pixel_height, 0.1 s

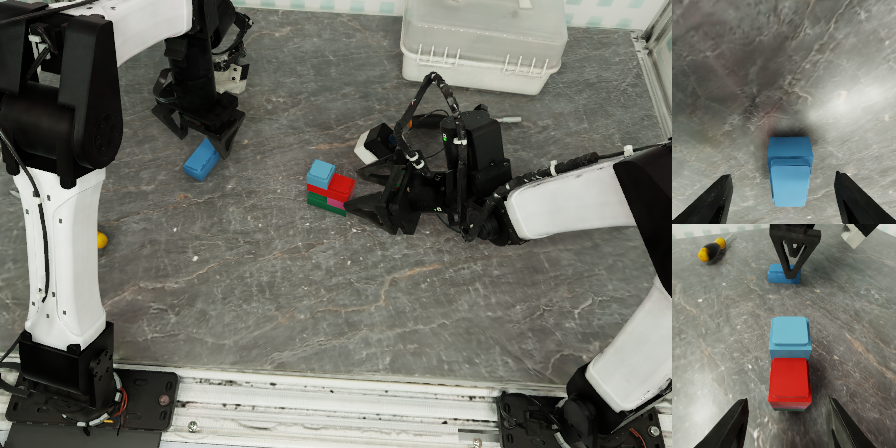R 54 638 423, -83 47 31, 35 1 94, 55. L -186 661 528, -6 99 -9, 89 1 -46, 73. Camera 700, 3 87 50, 100 -3 0

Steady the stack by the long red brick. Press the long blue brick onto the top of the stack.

R351190054500502501501 L207148020500499500501
